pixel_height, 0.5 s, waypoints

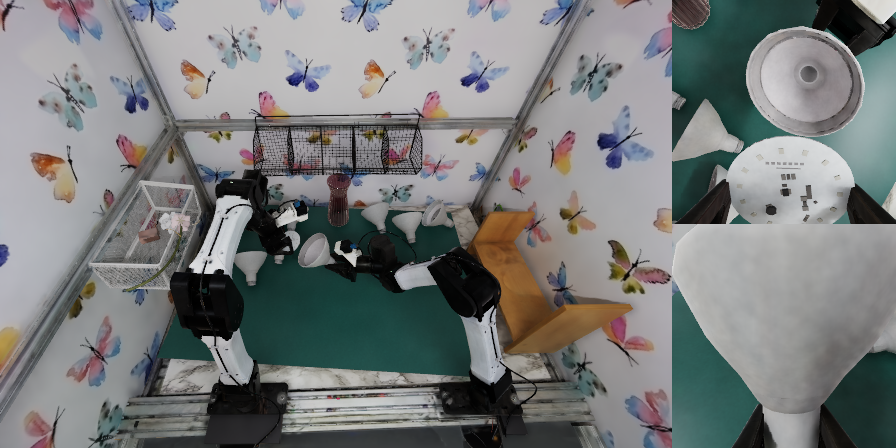R -15 769 518, -96 20 21, 19 -9 98, 34. L -141 642 502, 40 90 16, 42 -2 -91, 78. Camera 885, 0 75 66, 100 -1 0

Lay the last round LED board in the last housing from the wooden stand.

R312260131508488532466 L285241248500509492493
